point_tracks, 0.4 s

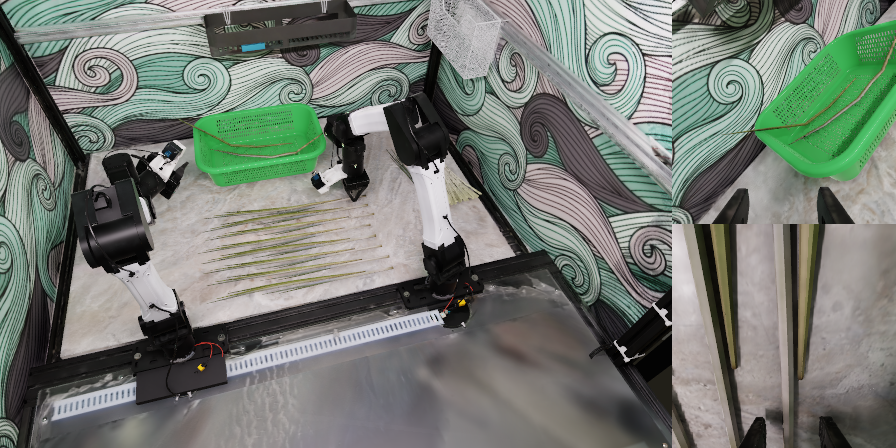R 47 -86 1281, 2 66 75, -28 -72 64, 32. L -394 -157 1112, 30 -60 74, 76 62 19, 41. Camera 929, 0 -66 -75
0: (352.9, 161.4, 1.192)
1: (355.3, 200.0, 1.265)
2: (349.8, 187.7, 1.298)
10: (146.6, 186.7, 1.024)
11: (186.6, 168.4, 1.118)
12: (166.2, 152.4, 1.107)

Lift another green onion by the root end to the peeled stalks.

0: (353.1, 162.5, 1.196)
1: (355.6, 200.8, 1.269)
2: (350.1, 188.4, 1.303)
10: (146.6, 186.6, 1.024)
11: (186.7, 168.4, 1.118)
12: (166.0, 152.2, 1.106)
